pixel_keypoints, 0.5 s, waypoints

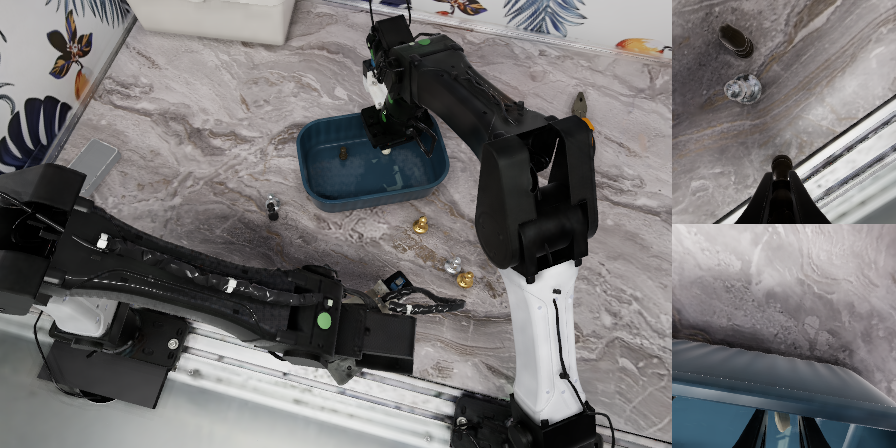R 91 -146 815, -7 22 97, 94 -32 14, 22. L 14 162 659, 17 25 95, 61 73 -30, 14. Camera 722, -1 -40 -92

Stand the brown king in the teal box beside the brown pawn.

R573276388542340405569328406 L486580395508603419496588413
